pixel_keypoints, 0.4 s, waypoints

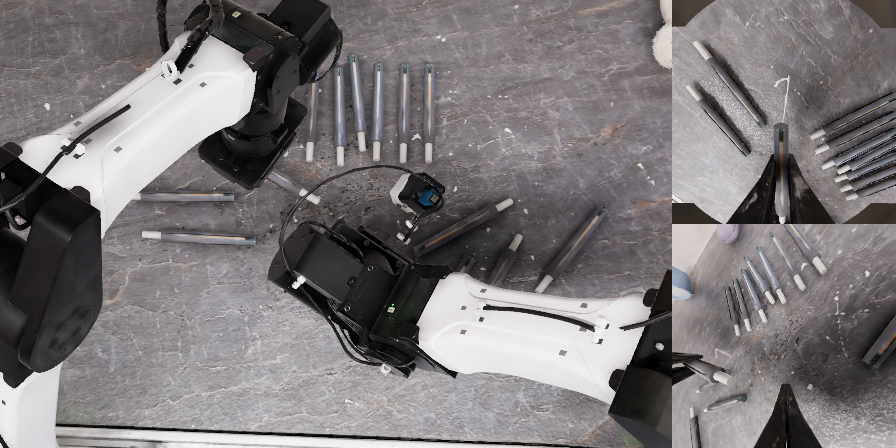R 16 18 833, -11 -37 92, 79 53 31, 0. L -92 -70 835, -12 26 96, 55 -79 28, 13. Camera 838, 0 -33 -94

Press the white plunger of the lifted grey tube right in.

R520579487499489484514504485 L424343492426398491415418495
